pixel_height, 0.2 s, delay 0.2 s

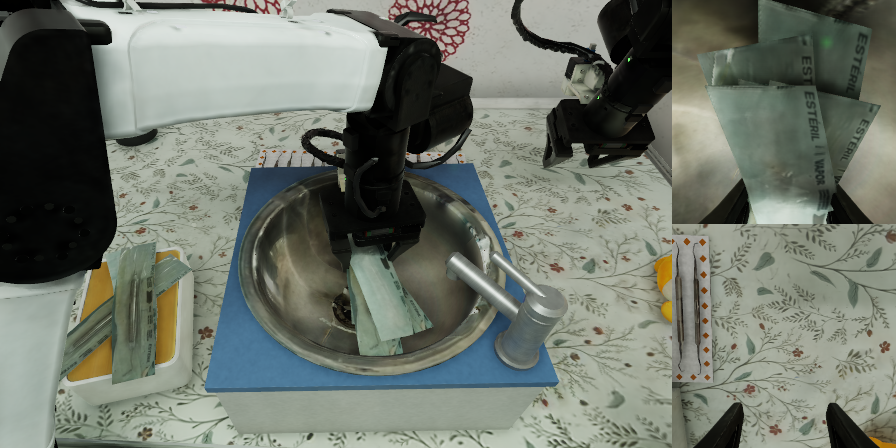R 334 365 479, 2 94 33, 100 -1 -3, 59. L 30 386 317, -3 100 -1, 98 3 20, 48. Camera 486, -1 72 70, 100 2 0

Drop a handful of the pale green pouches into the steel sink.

R572159121500500500501 L368252114501501497496
